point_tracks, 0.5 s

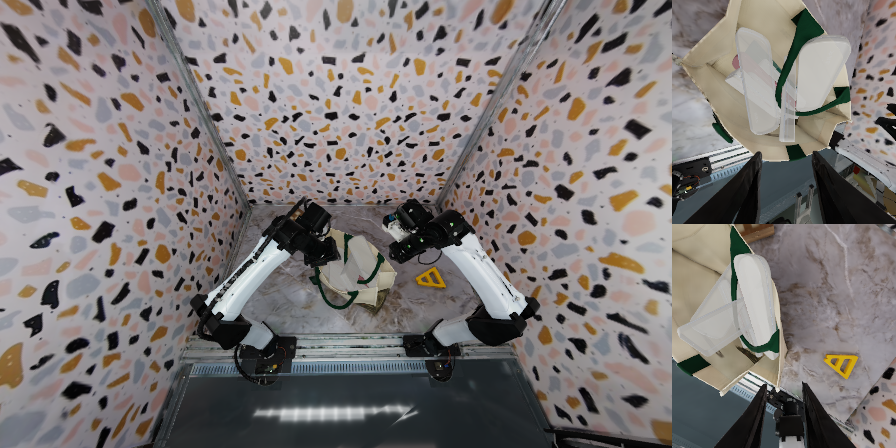R 202 100 681, -18 39 90, 85 -39 35, 36. L -13 117 673, 46 44 77, 88 -34 -33, 48. Camera 885, 1 -64 -77
0: (415.3, 242.9, 0.573)
1: (389.7, 257.6, 0.671)
2: (402.3, 250.2, 0.691)
10: (312.0, 246.5, 0.581)
11: (341.1, 256.2, 0.662)
12: (323.1, 262.1, 0.684)

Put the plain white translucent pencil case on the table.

0: (406.0, 245.9, 0.607)
1: (385.7, 263.0, 0.701)
2: (397.9, 256.0, 0.720)
10: (320.3, 251.1, 0.614)
11: (346.9, 260.1, 0.695)
12: (329.8, 265.5, 0.717)
